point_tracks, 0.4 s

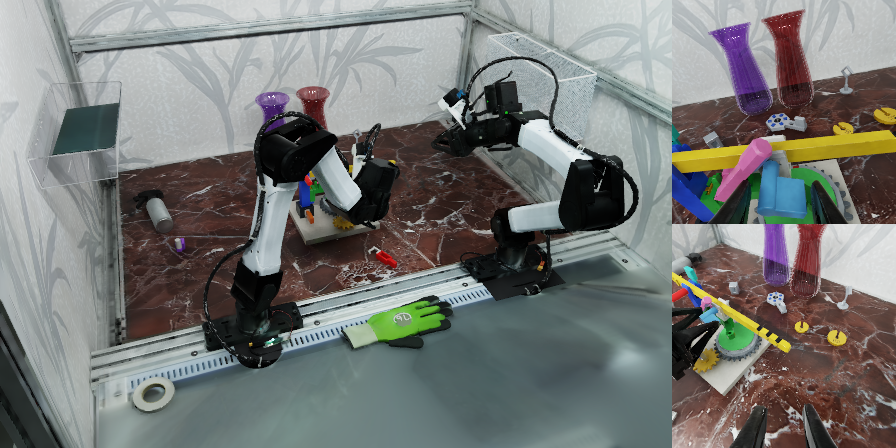R 250 -199 1340, -72 6 69, 58 -49 65, 25. L 26 -117 1378, -34 -43 83, 93 -3 37, 41. Camera 861, 0 -80 -60
0: (483.6, 133.3, 1.258)
1: (434.5, 145.7, 1.325)
2: (442.9, 138.5, 1.355)
10: (365.0, 195.9, 1.278)
11: (357.6, 177.2, 1.389)
12: (335.2, 177.1, 1.367)

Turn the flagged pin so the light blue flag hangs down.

0: (483.6, 133.4, 1.258)
1: (434.4, 146.0, 1.325)
2: (443.1, 138.5, 1.355)
10: (365.5, 197.4, 1.282)
11: (350.5, 178.8, 1.386)
12: (343.2, 178.4, 1.378)
